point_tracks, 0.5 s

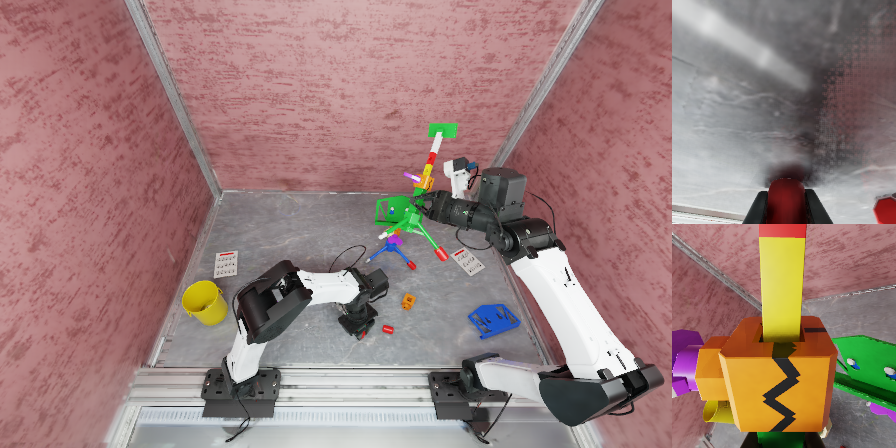R 198 -55 654, -65 -28 71, 70 14 70, 20. L 78 335 819, 18 81 56, 81 -45 39, 22. Camera 863, 3 -63 -78
0: (466.4, 213.9, 0.569)
1: (413.4, 199.7, 0.640)
2: (421.3, 203.0, 0.668)
10: (356.0, 309.0, 0.752)
11: (366.7, 329.8, 0.827)
12: (356.2, 338.1, 0.810)

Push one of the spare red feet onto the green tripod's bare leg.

0: (466.3, 214.1, 0.569)
1: (415.3, 200.5, 0.647)
2: (419.5, 202.3, 0.661)
10: (350.9, 303.8, 0.709)
11: (359.0, 325.1, 0.788)
12: (353.5, 329.1, 0.782)
